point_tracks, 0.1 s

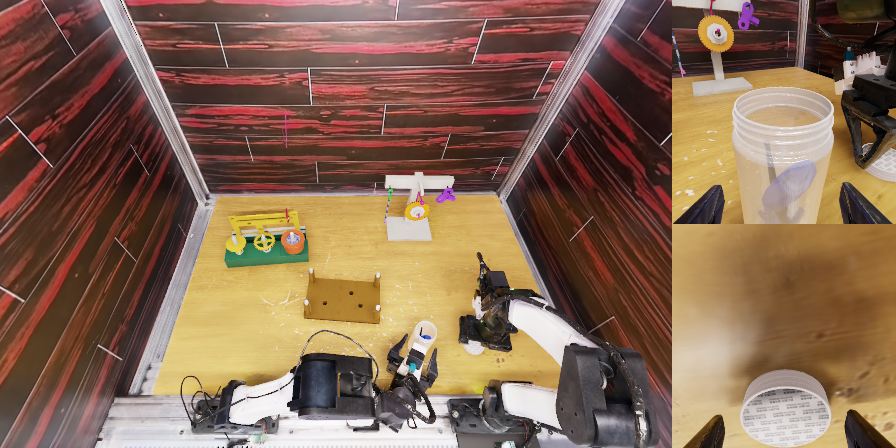R 375 318 847, 0 64 77, 98 15 -12, 75. L 212 310 804, 50 -66 56, 87 36 -34, 69. Camera 885, -1 -63 -77
0: (493.1, 324.9, 0.755)
1: (457.6, 338.9, 0.853)
2: (494.1, 345.9, 0.842)
10: (401.4, 390.9, 0.736)
11: (436.4, 354.6, 0.788)
12: (402.9, 337.4, 0.819)

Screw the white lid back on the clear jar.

0: (492.8, 325.2, 0.759)
1: (457.6, 339.0, 0.858)
2: (493.5, 345.6, 0.847)
10: (402.4, 386.8, 0.754)
11: (436.4, 352.1, 0.808)
12: (404.1, 334.9, 0.837)
